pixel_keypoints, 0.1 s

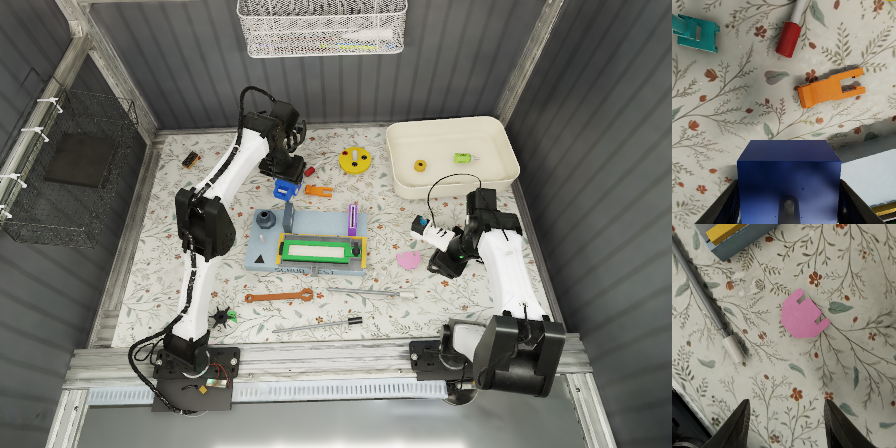R 242 87 919, -29 32 90, 55 -71 43, 52. L -130 -127 1051, 12 33 94, 93 30 -22, 60. Camera 959, -3 -50 -86

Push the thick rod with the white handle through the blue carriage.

R620556517585595506588559506 L456409413473434434458433421
